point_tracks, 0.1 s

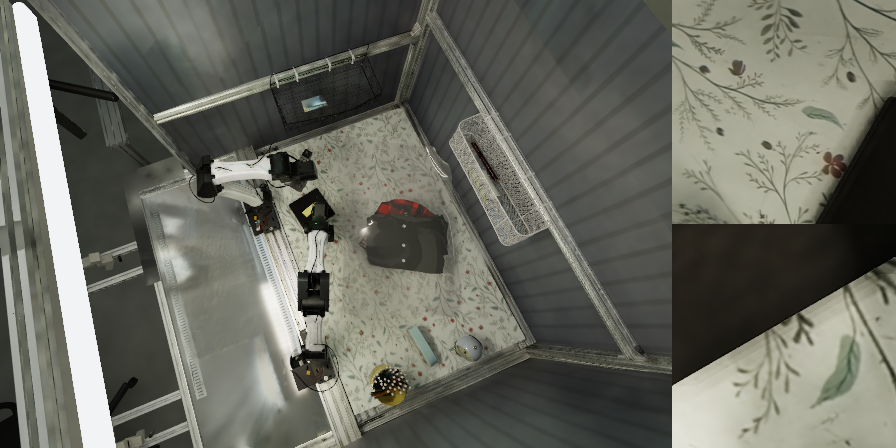R -58 48 1401, 1 12 99, 100 -3 0, 5. L -151 -174 1353, 8 -5 100, 85 52 -4, 47. Camera 1375, 0 -29 -96
0: (320.1, 232.8, 1.282)
1: (318.6, 235.8, 1.401)
2: (324.7, 235.6, 1.401)
10: (291.1, 177.2, 1.233)
11: (304.6, 184.1, 1.352)
12: (290.2, 175.3, 1.354)

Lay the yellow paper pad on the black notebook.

0: (320.0, 232.4, 1.280)
1: (314.8, 235.3, 1.399)
2: (328.5, 234.9, 1.399)
10: (291.1, 177.2, 1.233)
11: (304.7, 184.2, 1.351)
12: (290.1, 175.3, 1.354)
